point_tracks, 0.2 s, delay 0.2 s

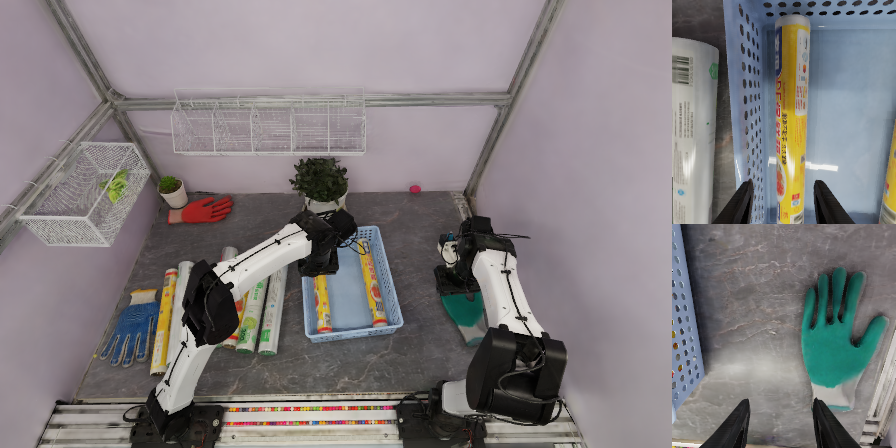R 289 164 820, -3 47 88, 99 -8 8, 46. L -52 125 878, -7 42 90, 99 -7 11, 46. Camera 879, 0 -63 -77
0: (466.0, 272.0, 0.714)
1: (435.4, 288.9, 0.817)
2: (460.2, 286.3, 0.822)
10: (318.1, 254.8, 0.769)
11: (328.9, 268.3, 0.881)
12: (305.2, 270.3, 0.874)

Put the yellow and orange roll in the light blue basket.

0: (465.9, 272.0, 0.714)
1: (435.5, 288.9, 0.817)
2: (460.0, 286.4, 0.823)
10: (285.0, 253.4, 0.749)
11: (302.2, 268.9, 0.859)
12: (277.7, 270.0, 0.855)
